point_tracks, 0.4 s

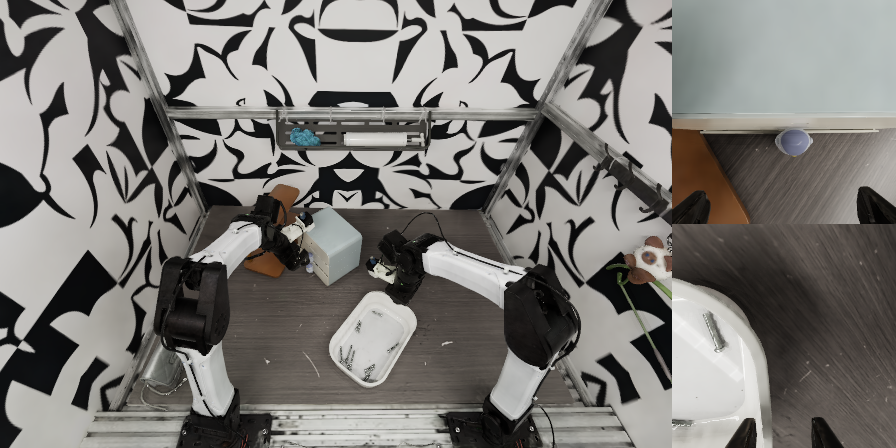R 182 206 832, 1 59 81, 61 -64 46, 30. L -116 86 881, 42 33 84, 63 56 -53, 83. Camera 820, 2 -69 -72
0: (407.2, 277.4, 0.735)
1: (395.0, 302.7, 0.820)
2: (403.9, 289.5, 0.843)
10: (273.9, 241.2, 0.779)
11: (307.6, 263.2, 0.853)
12: (288.5, 242.1, 0.908)

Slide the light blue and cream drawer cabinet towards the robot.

0: (407.9, 277.0, 0.722)
1: (391.9, 304.9, 0.800)
2: (400.6, 291.9, 0.827)
10: (274.1, 241.7, 0.780)
11: (307.8, 263.5, 0.853)
12: (288.9, 242.6, 0.908)
